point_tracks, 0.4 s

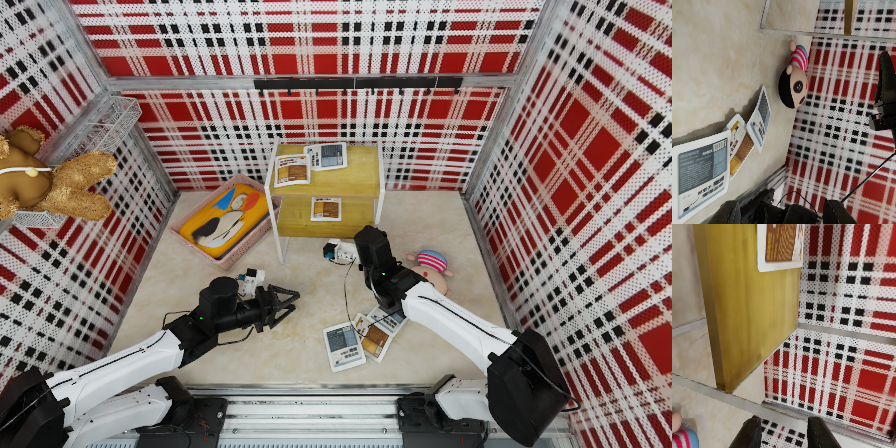R 85 27 813, -2 -47 88, -2 -88 -48, 25. L -109 192 768, 83 -8 55, 32 -74 -59, 44. Camera 881, -1 -63 -77
0: (374.3, 261.0, 0.707)
1: (368.3, 241.7, 0.824)
2: (368.8, 226.8, 0.802)
10: (243.4, 313.7, 0.702)
11: (295.0, 294.1, 0.749)
12: (288.9, 309.4, 0.787)

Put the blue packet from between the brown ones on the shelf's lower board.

0: (398.4, 274.1, 0.679)
1: (388.6, 252.7, 0.796)
2: (389.5, 237.2, 0.774)
10: (250.2, 327.2, 0.726)
11: (301.9, 312.5, 0.763)
12: (295.3, 325.4, 0.804)
